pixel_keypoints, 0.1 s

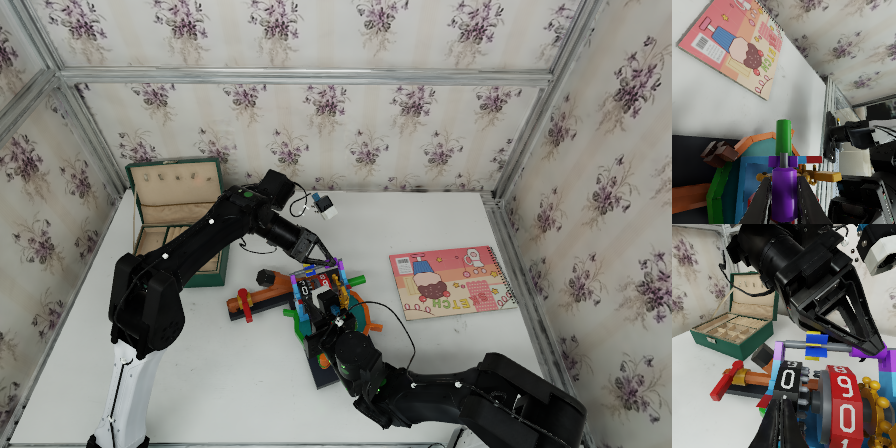R -52 161 785, -52 -58 63, 85 -34 39, 0. L -16 78 839, 82 51 26, 26 6 -96, 17. Camera 867, 2 -65 -76

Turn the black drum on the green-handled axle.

R508702518473634515481628514 L445512500494555510491553491
